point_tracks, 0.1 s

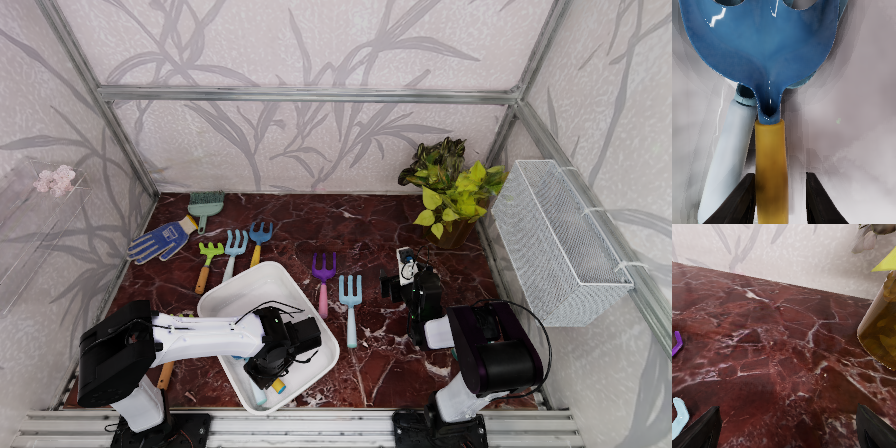R 176 125 945, -16 -48 86, 97 -22 6, 94. L -158 352 818, -17 60 78, 68 -51 53, 35. Camera 884, 1 -64 -77
0: (415.3, 298.1, 0.842)
1: (379.8, 274.0, 0.942)
2: (419.4, 264.6, 0.949)
10: (270.8, 356.7, 0.723)
11: (278.9, 362.9, 0.832)
12: (260.8, 380.0, 0.803)

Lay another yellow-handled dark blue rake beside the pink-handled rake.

0: (415.3, 298.0, 0.842)
1: (379.8, 273.9, 0.942)
2: (419.4, 264.5, 0.949)
10: (269.7, 357.2, 0.730)
11: (278.4, 363.0, 0.839)
12: (259.9, 380.1, 0.810)
